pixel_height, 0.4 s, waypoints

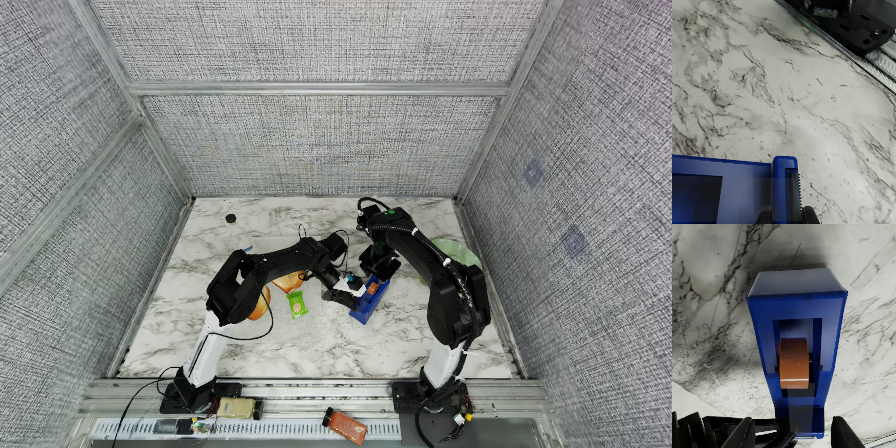R 118 758 417, -6 100 -7, 79 0 -62, 39. L 58 816 356, 66 54 -53, -61 -4 -79, 16. Camera 885, 0 77 64, 100 0 0

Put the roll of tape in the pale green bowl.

R374285084499500500501 L355305068500500500495
